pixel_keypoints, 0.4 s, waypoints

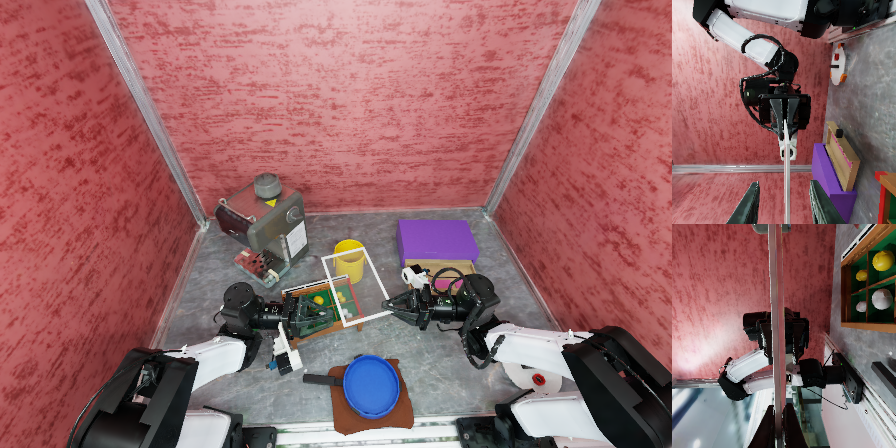R 118 184 647, -100 -2 6, 3 71 71, 3. L -20 207 626, 100 3 -5, 2 71 71, 31. Camera 803, -2 -70 -71

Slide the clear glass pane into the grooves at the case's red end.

R606624497552619500551624493 L437637500491648496491633504
